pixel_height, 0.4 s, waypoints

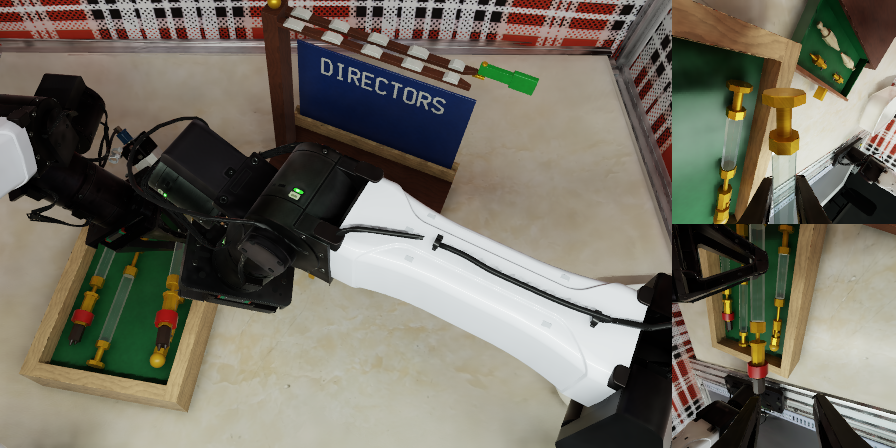R -110 553 217, -41 91 6, 91 41 -3, 36. L -178 626 313, 62 78 -6, 78 -61 12, 14. Camera 755, 2 88 47, 100 -3 0

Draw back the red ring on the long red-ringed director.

R213298197496498499501 L196235134492483468486
